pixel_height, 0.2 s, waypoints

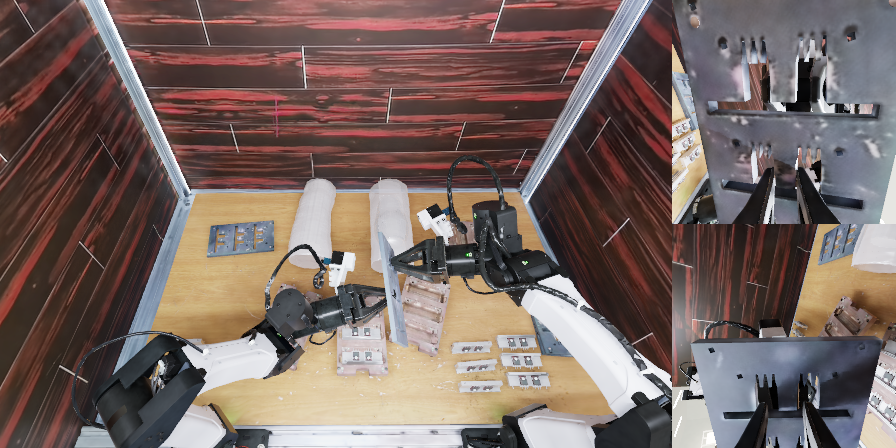R 122 589 378, -94 31 13, 33 91 23, 24. L 95 614 322, 96 -19 21, -13 -96 -24, 13. Camera 890, 0 78 63, 100 1 0

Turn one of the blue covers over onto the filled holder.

R400263300500501499499 L388296275500500500487
